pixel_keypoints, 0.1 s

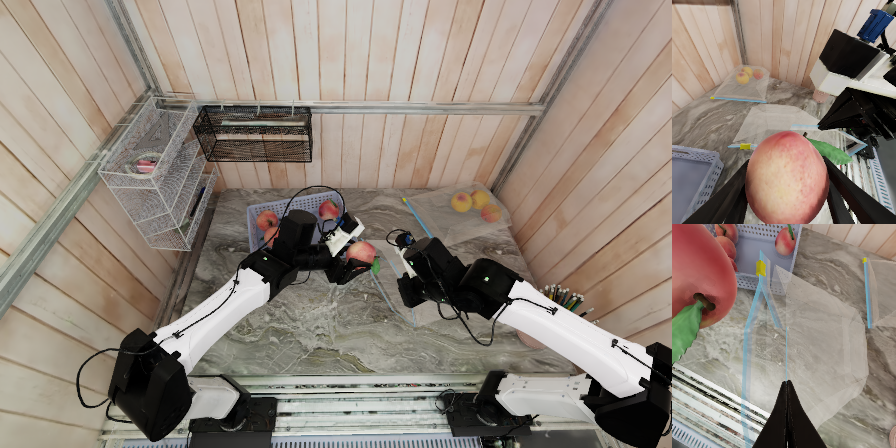R 164 137 726, -25 11 96, 90 -33 27, 1. L 56 75 722, 87 3 49, 36 64 -68, 69. Camera 882, 1 -63 -77

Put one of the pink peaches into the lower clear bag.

R597592500566587501571584499 L492563487545576499528541488
